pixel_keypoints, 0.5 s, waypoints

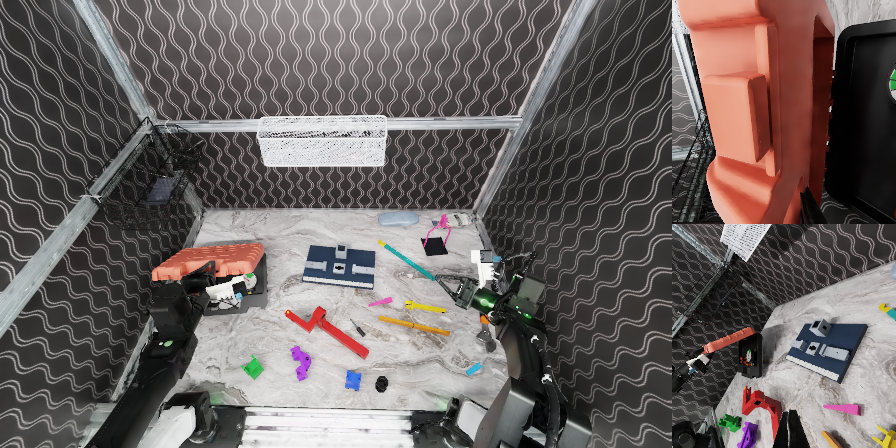R 268 141 731, -75 -36 56, 55 14 82, 0. L -334 121 773, 2 -58 81, 2 81 58, 27. Camera 870, -3 -66 -75

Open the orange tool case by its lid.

R653618500603582499605582500 L364632524385594526382577539
